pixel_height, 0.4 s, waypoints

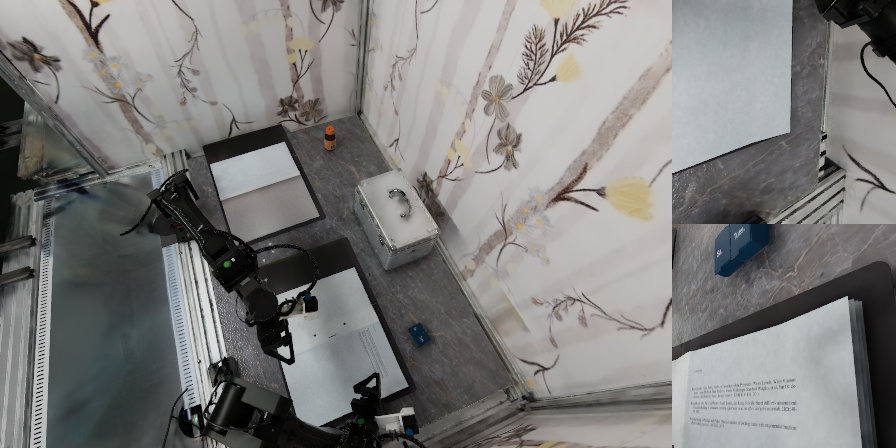R 110 959 65, 42 54 73, 23 71 -66, 94. L -113 841 147, 41 69 -59, 27 -71 -65, 74. Camera 1012, 0 86 50, 100 0 0

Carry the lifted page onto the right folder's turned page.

R379393056500500499500 L287350171500500500501
